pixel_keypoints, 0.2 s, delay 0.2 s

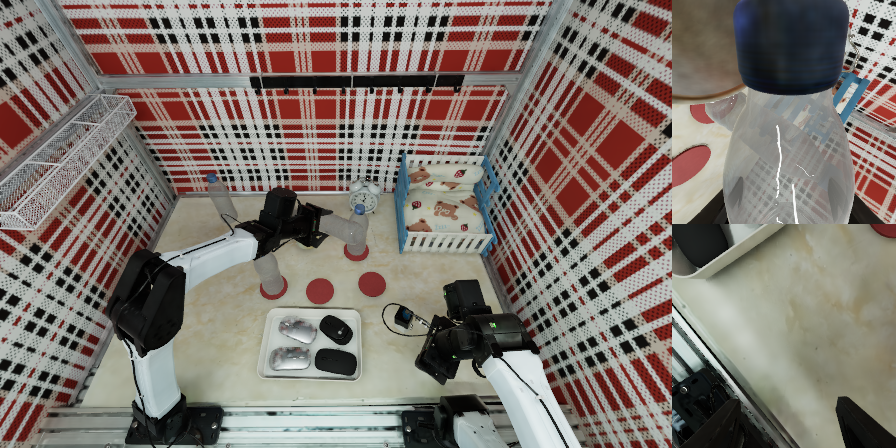R 204 286 636, -21 49 84, 54 -66 52, 65. L -25 -4 812, 71 -9 70, 16 -95 -28, 57. Camera 796, 0 -64 -77

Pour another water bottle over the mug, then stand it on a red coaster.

R620678500582715500597665500 L457501492491485498490504485
